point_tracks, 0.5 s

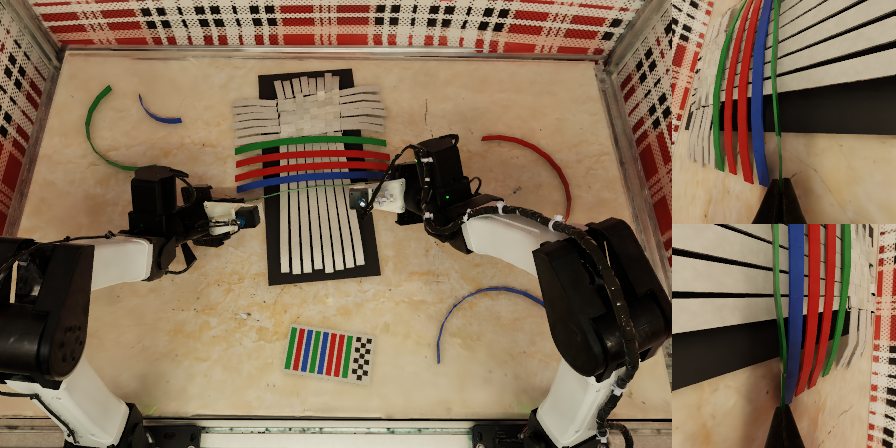R 97 -72 930, -40 -26 88, -1 -96 -29, 1. L -175 -37 922, 56 -30 77, 14 95 27, 1. Camera 859, 1 -40 -92
0: (427.3, 198.3, 0.824)
1: (390.1, 189.4, 0.933)
2: (390.3, 178.1, 0.927)
10: (184.4, 223.6, 0.829)
11: (238.4, 208.8, 0.925)
12: (236.1, 197.6, 0.919)

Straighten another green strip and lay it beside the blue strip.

0: (426.7, 199.0, 0.831)
1: (390.2, 189.8, 0.940)
2: (390.5, 179.0, 0.934)
10: (185.4, 221.0, 0.833)
11: (239.4, 204.9, 0.927)
12: (237.2, 194.1, 0.921)
